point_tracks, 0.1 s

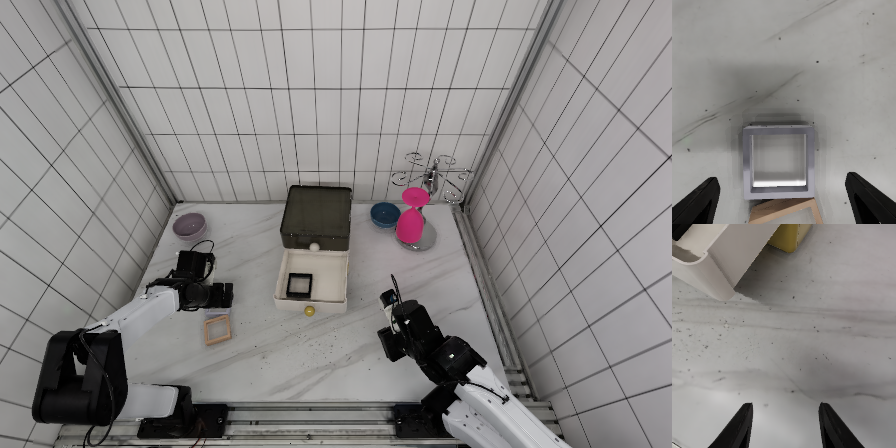R 136 269 792, -27 9 96, 90 -33 28, 50. L -354 214 915, 0 28 96, 100 -2 0, 91. Camera 902, 0 -65 -76
0: (413.8, 343.3, 0.677)
1: (377.8, 336.3, 0.782)
2: (401.3, 324.4, 0.802)
10: (197.1, 294.6, 0.800)
11: (233.9, 296.8, 0.915)
12: (195.7, 297.7, 0.915)

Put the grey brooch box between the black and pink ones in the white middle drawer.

0: (413.8, 343.4, 0.677)
1: (377.8, 336.4, 0.782)
2: (401.4, 324.4, 0.802)
10: (196.1, 295.3, 0.802)
11: (232.5, 296.4, 0.919)
12: (194.0, 297.9, 0.917)
